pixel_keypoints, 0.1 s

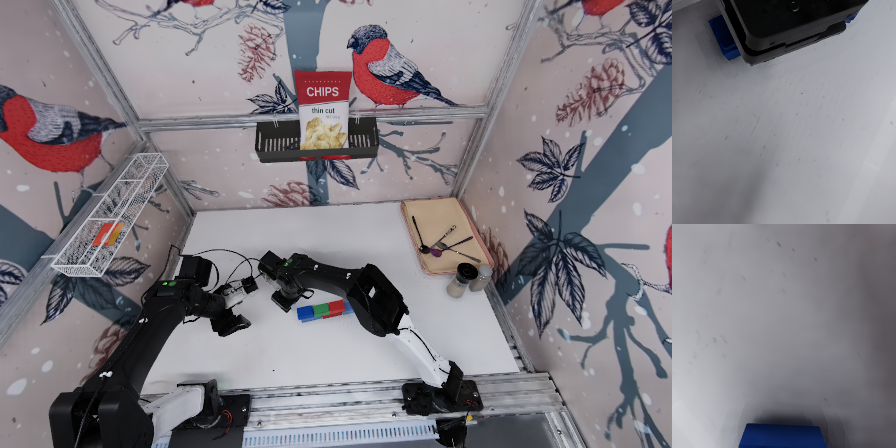R -155 250 916, -18 53 83, 59 -61 53, 53. L -264 250 777, 43 42 80, 48 65 -59, 73. Camera 871, -2 -66 -75

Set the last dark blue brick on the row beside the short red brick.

R455594501447624505460602499 L373621500412656497402610503
